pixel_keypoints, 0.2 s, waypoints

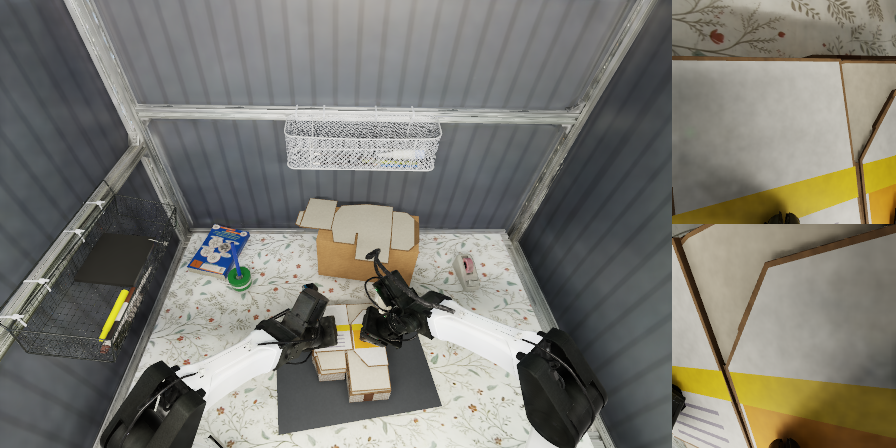R 72 281 847, -50 48 72, 83 49 25, 0. L -17 273 854, 40 22 89, 90 -27 -34, 0. Camera 902, 0 -69 -72

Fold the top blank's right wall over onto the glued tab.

R560652503528666507534671507 L470668504495665504488667503
